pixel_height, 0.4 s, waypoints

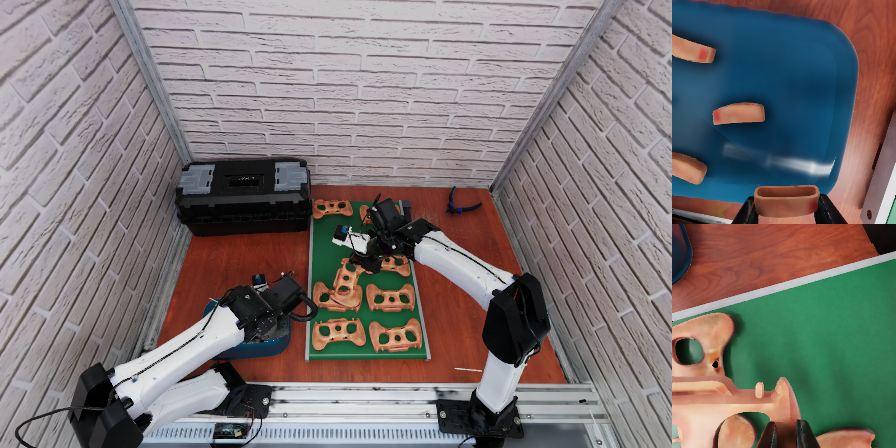R 79 752 450, -52 83 20, 28 -6 96, 12. L -140 789 270, -9 96 26, 97 3 24, 29. Camera 900, 3 80 60, 100 -4 0

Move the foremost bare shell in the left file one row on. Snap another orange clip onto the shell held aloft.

R339268178523485504488 L269321138507562517471
